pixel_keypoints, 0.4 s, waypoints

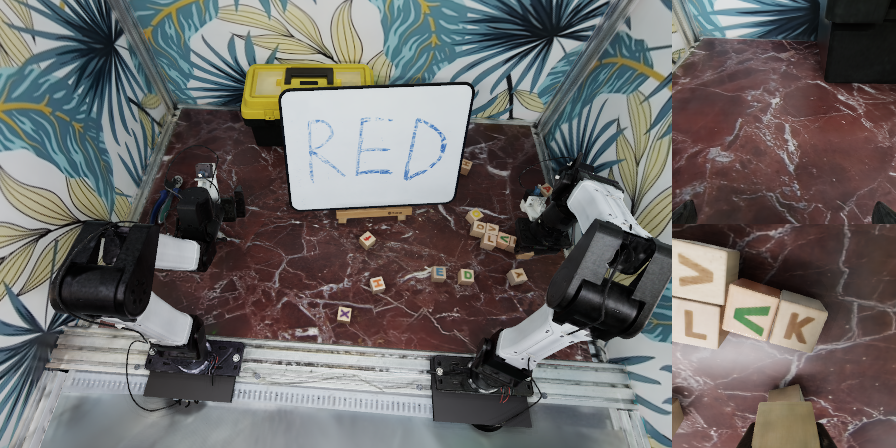R 435 61 843, -1 49 87, 100 7 -3, 29. L -289 -84 910, -5 -61 79, 100 -2 4, 93. Camera 841, 1 -49 -87

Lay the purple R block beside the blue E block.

R673508490648548488655543495 L374493500
